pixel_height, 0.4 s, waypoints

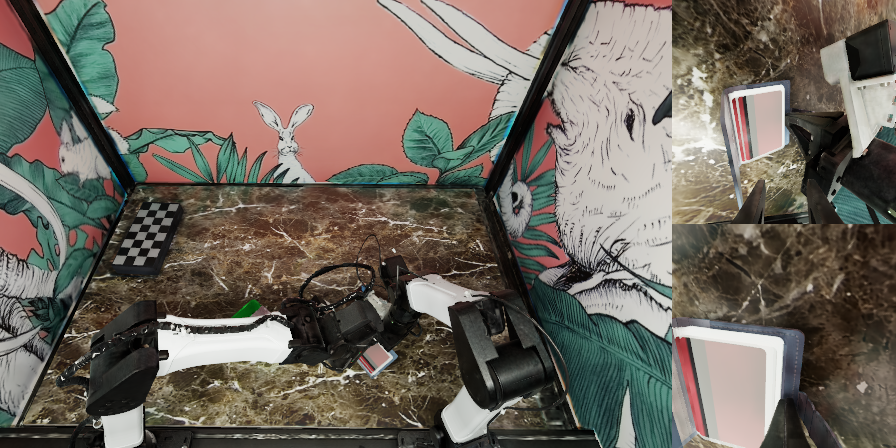R 120 865 355, -20 98 -5, 74 18 65, 0. L 61 772 314, 42 84 35, 65 -55 53, 29. Camera 881, 1 77 63, 100 -1 0

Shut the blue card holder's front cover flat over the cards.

R384340014501500500500 L361349083499501501501
